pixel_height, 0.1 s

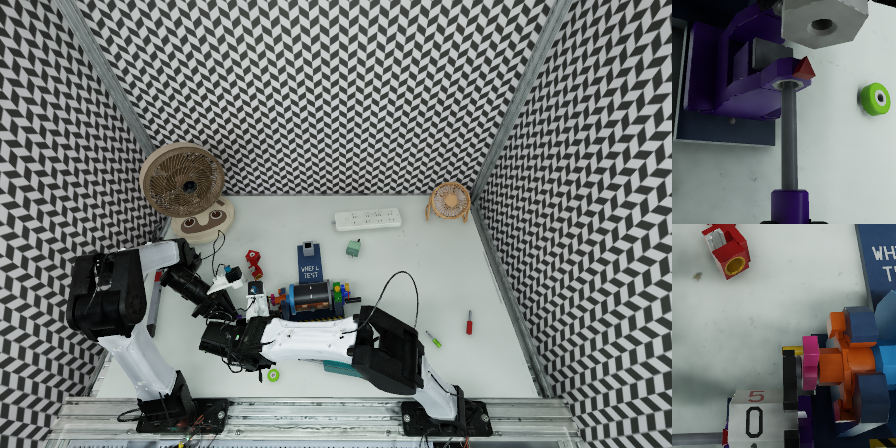R -185 756 326, -8 67 74, 99 -1 11, 5. L -283 792 339, 70 64 -31, 10 -52 -85, 12. Camera 871, -1 77 64, 100 1 0

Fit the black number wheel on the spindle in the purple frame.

R265316114495498500495 L232315080500500500488
